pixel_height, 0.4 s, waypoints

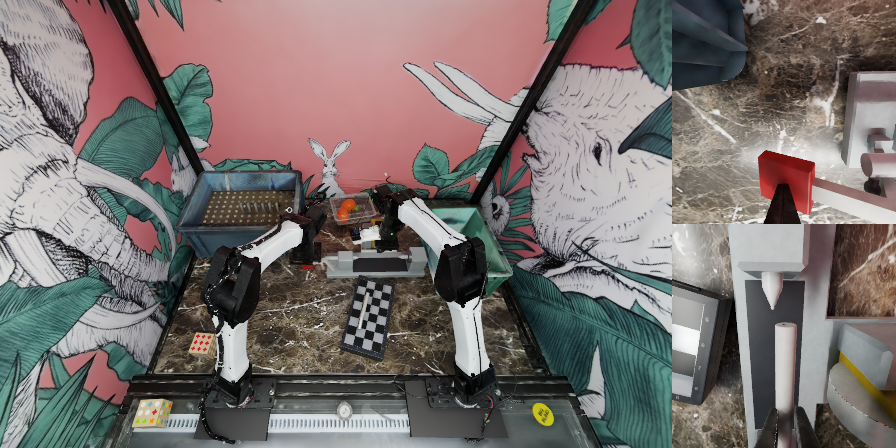R 151 767 527, -13 99 2, -2 -2 100, 11. L -96 794 491, -2 99 17, 100 2 0, 0. Camera 879, 0 77 64, 100 0 0

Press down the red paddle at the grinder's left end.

R382253133494528497489 L309264073496499498500
